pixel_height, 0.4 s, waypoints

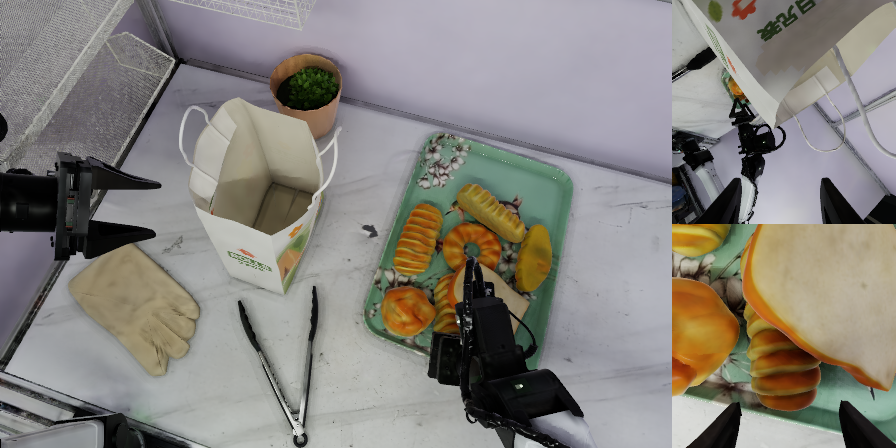R 201 732 99, 5 93 36, 99 -1 -11, 71. L -216 465 218, 82 54 20, 20 -58 79, 49. Camera 789, 0 92 40, 100 0 0

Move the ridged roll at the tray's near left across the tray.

R457342039505500500501 L146210324500500500501
